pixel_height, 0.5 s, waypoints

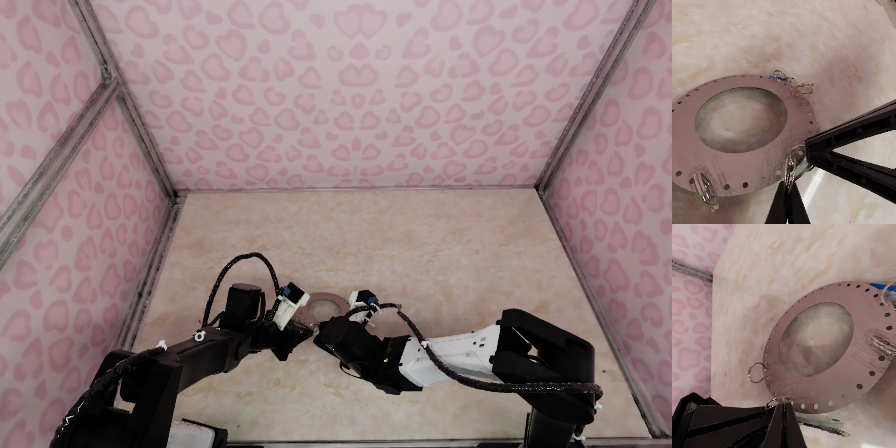R -38 800 377, -49 57 66, 67 73 -13, 1. L -77 820 372, 74 60 31, 59 -35 -73, 3. Camera 879, -1 77 64, 100 1 0

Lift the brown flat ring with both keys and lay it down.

R326316105483516522499 L312321085520488474497
